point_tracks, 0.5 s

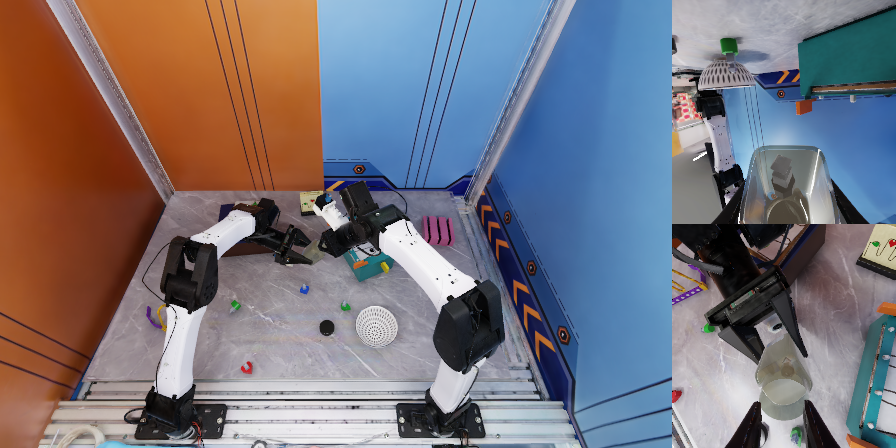R -25 52 831, -56 26 79, 68 -40 61, 29. L -73 87 907, 93 38 2, 30 -78 55, 45. Camera 879, 0 -65 -76
0: (354.0, 233.0, 0.736)
1: (319.9, 248.0, 0.816)
2: (333.0, 239.7, 0.846)
10: (271.8, 238.4, 0.905)
11: (314.5, 245.0, 0.925)
12: (306.7, 263.7, 0.889)

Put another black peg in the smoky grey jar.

0: (367.3, 225.1, 0.727)
1: (335.9, 244.5, 0.812)
2: (349.7, 236.5, 0.840)
10: (271.8, 238.4, 0.904)
11: (313.9, 246.4, 0.922)
12: (307.3, 262.1, 0.892)
